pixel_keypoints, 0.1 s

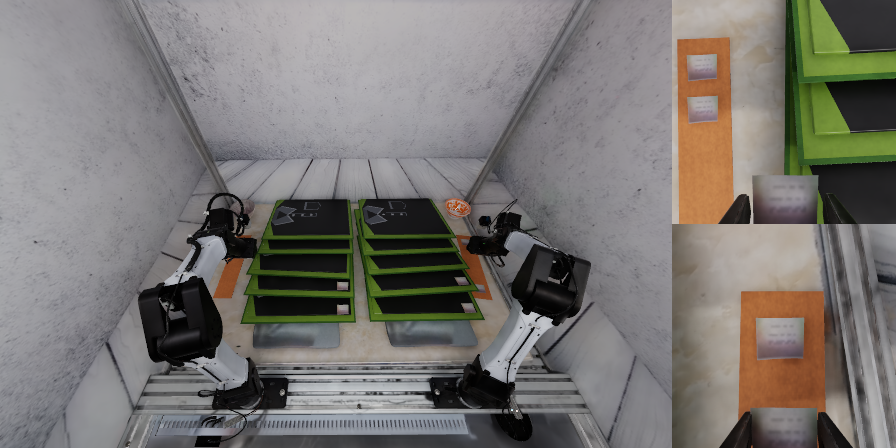R 562 98 916, 5 21 98, 99 11 -8, 42. L -317 96 821, 2 23 97, 100 2 -3, 41. Camera 801, -1 -66 -75

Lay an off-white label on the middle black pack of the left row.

R661520429633526438646527440 L422539477442546480427546479
